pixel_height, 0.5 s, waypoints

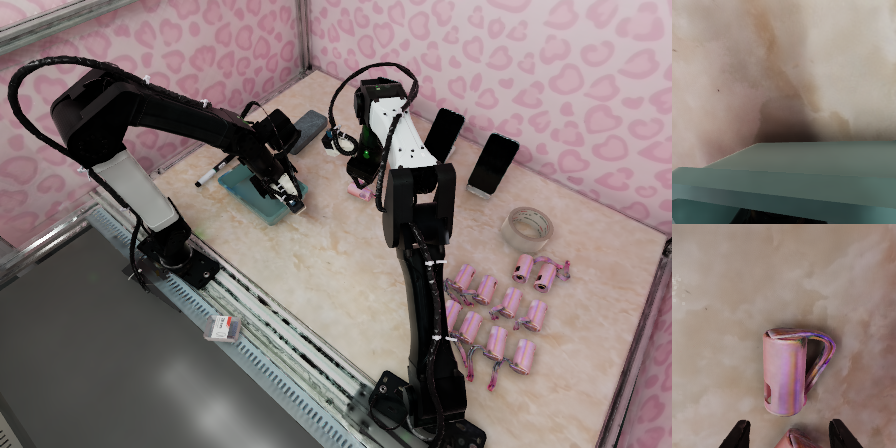R 70 658 606, -8 99 12, 48 -7 87, 40. L -119 708 605, 28 94 20, -78 34 -52, 25. Camera 733, 0 81 58, 100 0 0

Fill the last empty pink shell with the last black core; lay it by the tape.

R364178075500500500499 L281193035499500501475
